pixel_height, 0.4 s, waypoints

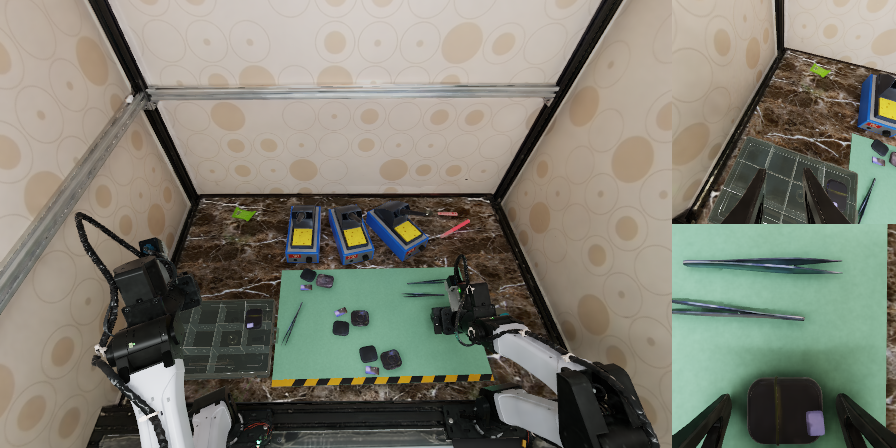R 327 876 384, -6 86 51, 99 0 11, 81. L -329 607 339, -28 61 74, 94 0 35, 27. Camera 898, 1 77 63, 100 -1 0

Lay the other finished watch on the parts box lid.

R448316021499500500441 L177282290500500500499
